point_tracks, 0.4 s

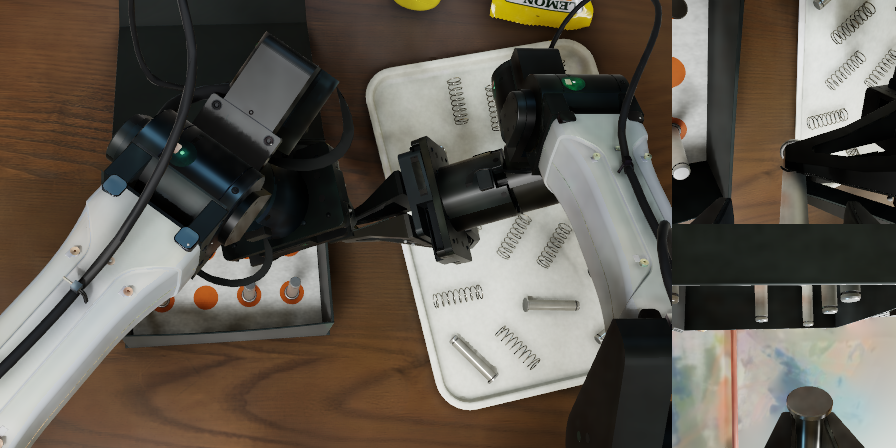R 15 4 760, -90 27 34, 20 95 -24, 10. L -10 -3 727, 39 15 91, 90 -28 -34, 41. Camera 872, 11 -24 -96
0: (484.7, 189.7, 0.719)
1: (349.6, 212.3, 0.764)
2: (356.4, 244.9, 0.757)
10: (255.3, 195.7, 0.618)
11: (356.5, 210.6, 0.717)
12: (291.4, 230.8, 0.737)

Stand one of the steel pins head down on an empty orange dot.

0: (484.7, 189.9, 0.719)
1: (350.7, 217.8, 0.763)
2: (355.3, 239.7, 0.758)
10: (258.7, 198.0, 0.617)
11: (358.1, 212.8, 0.717)
12: (293.4, 231.8, 0.737)
